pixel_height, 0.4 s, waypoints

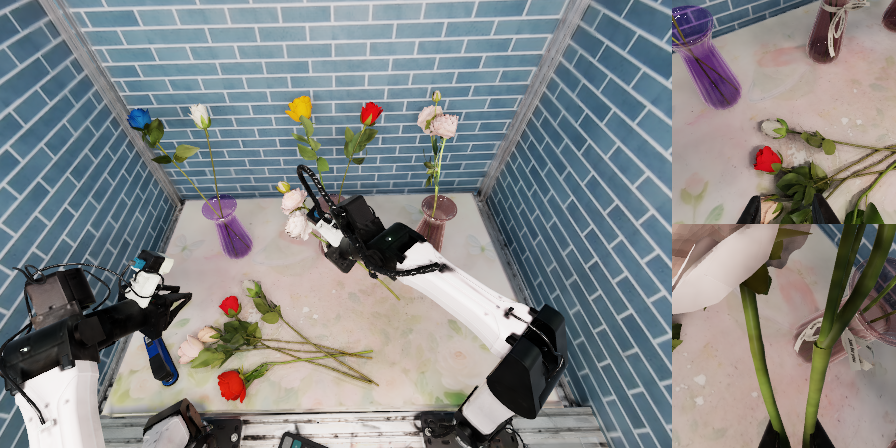R -13 600 420, -39 74 55, 61 -23 76, 14. L -328 560 274, 38 62 69, 88 0 -48, 30. Camera 846, -1 78 63, 100 2 0

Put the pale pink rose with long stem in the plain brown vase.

R348224304522502504486 L180295286500500500501
